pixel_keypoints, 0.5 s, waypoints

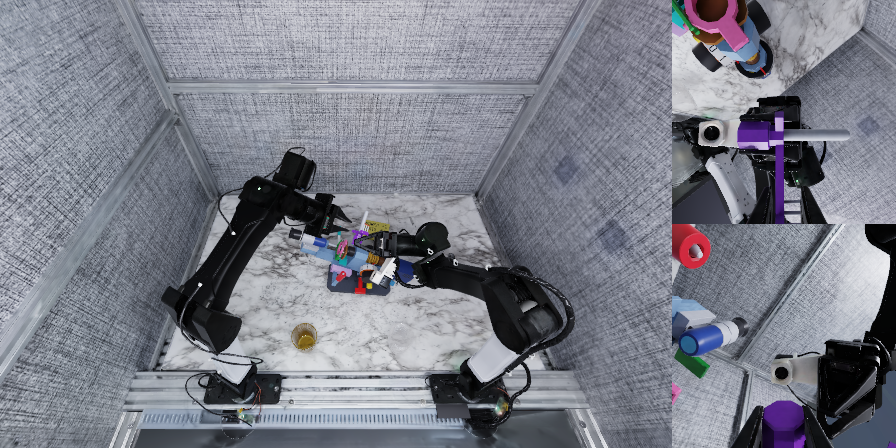R 59 49 734, -99 -6 -8, 9 -4 -100, 23. L 22 3 691, 76 29 59, 31 -95 7, 19. Camera 878, 0 -63 -78

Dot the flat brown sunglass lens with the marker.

R566532500521527490524528511 L467480485511491484506517483
